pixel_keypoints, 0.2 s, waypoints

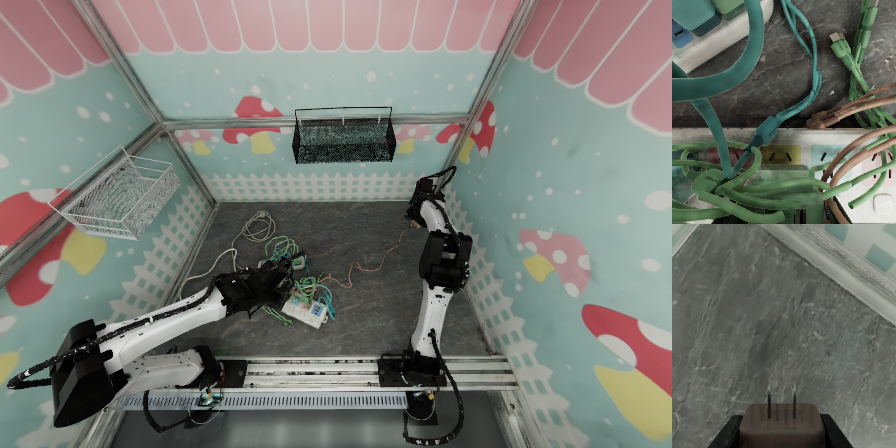R 371 -21 923, 34 22 91, 65 65 -40, 41. L -186 239 723, 18 29 94, 91 31 -26, 40. Camera 795, 0 -63 -77

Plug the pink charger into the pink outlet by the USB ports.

R585482500583490491586496509 L430606506449606513444602498
